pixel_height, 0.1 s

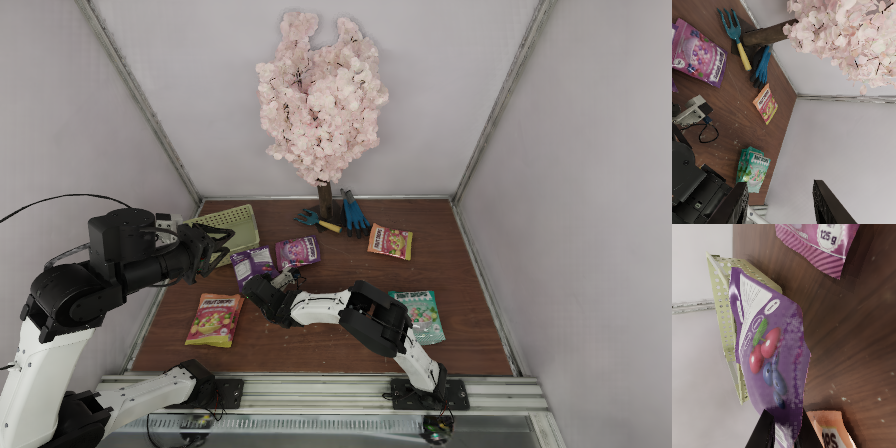R -260 775 423, -48 50 72, 28 87 -41, 15. L -238 452 336, 49 51 71, 44 -85 31, 43. Camera 871, -1 76 65, 100 2 0

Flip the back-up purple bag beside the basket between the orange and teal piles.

R259280095500501500485 L227242417499500500501
